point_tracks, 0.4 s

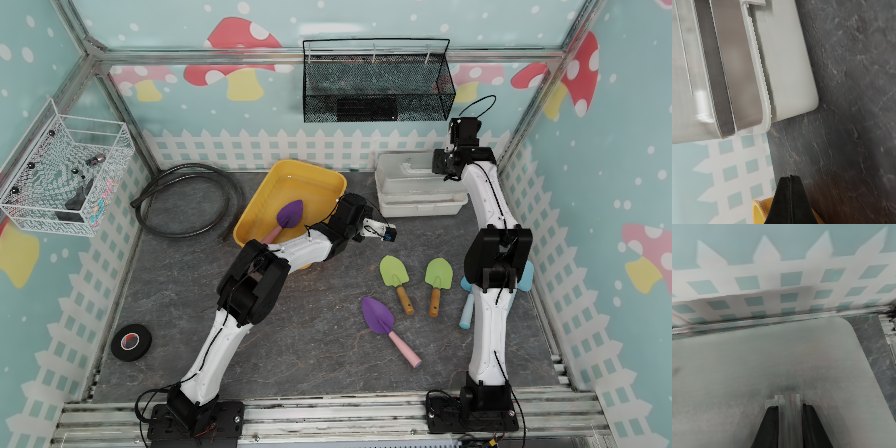R 316 -175 1074, 6 -12 99, 100 8 -5, 17. L 88 -30 1073, 44 -30 85, -21 89 41, 0. Camera 940, 3 -57 -82
0: (456.0, 161.6, 0.955)
1: (438.7, 162.9, 1.075)
2: (451.7, 163.8, 1.073)
10: (349.6, 226.0, 0.971)
11: (365.6, 216.6, 1.077)
12: (367.3, 210.4, 1.068)

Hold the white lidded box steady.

0: (456.1, 161.6, 0.955)
1: (441.8, 163.1, 1.075)
2: (448.8, 163.6, 1.074)
10: (357.0, 220.0, 0.962)
11: (376.7, 205.9, 1.057)
12: (378.9, 200.2, 1.046)
